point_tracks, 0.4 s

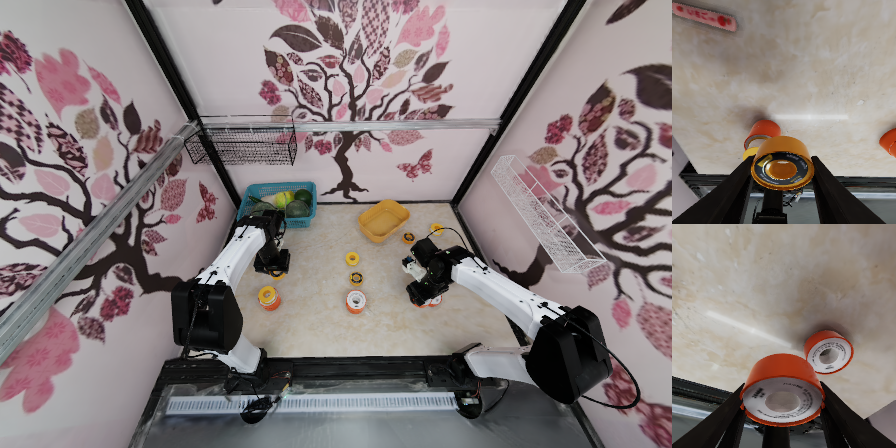R 292 247 713, 1 64 77, 90 -34 27, 68. L -206 167 732, 1 66 75, 100 -2 0, 55. Camera 797, -1 -64 -77
0: (433.4, 280.8, 0.621)
1: (410.9, 301.7, 0.701)
2: (431.2, 290.5, 0.725)
10: (268.9, 252.1, 0.643)
11: (288.2, 271.1, 0.732)
12: (266.8, 271.5, 0.732)

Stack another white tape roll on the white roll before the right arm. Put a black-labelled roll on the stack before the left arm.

0: (450.7, 272.7, 0.652)
1: (425.9, 289.6, 0.742)
2: (448.3, 288.0, 0.745)
10: (251.0, 271.9, 0.608)
11: (272.2, 288.5, 0.699)
12: (252.8, 289.6, 0.698)
